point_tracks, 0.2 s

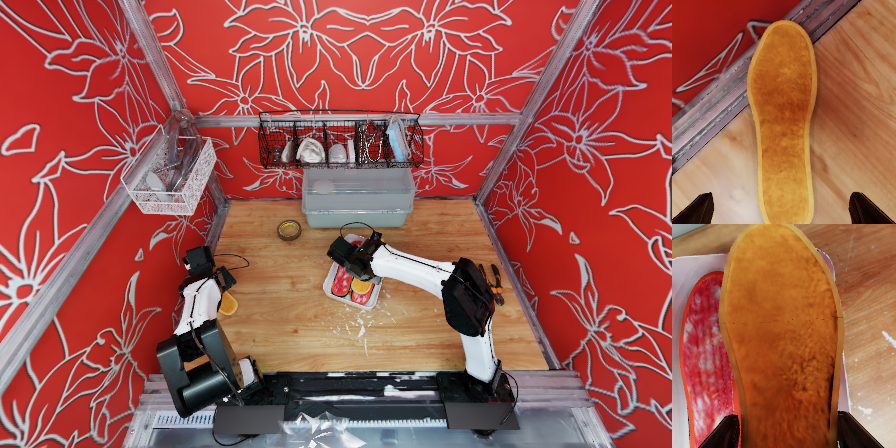R 106 145 905, 22 15 97, 91 33 -25, 60. L -393 207 863, -37 29 88, 69 -56 47, 82. Camera 886, 0 -64 -77
0: (363.6, 268.0, 0.789)
1: (356.7, 263.4, 0.915)
2: (379.2, 272.2, 0.895)
10: (210.6, 286.0, 0.757)
11: (226.1, 278.9, 0.886)
12: (197.2, 300.4, 0.839)

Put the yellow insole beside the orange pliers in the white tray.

0: (363.8, 273.9, 0.816)
1: (358.6, 269.3, 0.941)
2: (377.1, 276.7, 0.924)
10: (212.0, 287.9, 0.791)
11: (226.7, 280.6, 0.921)
12: (198.9, 301.3, 0.873)
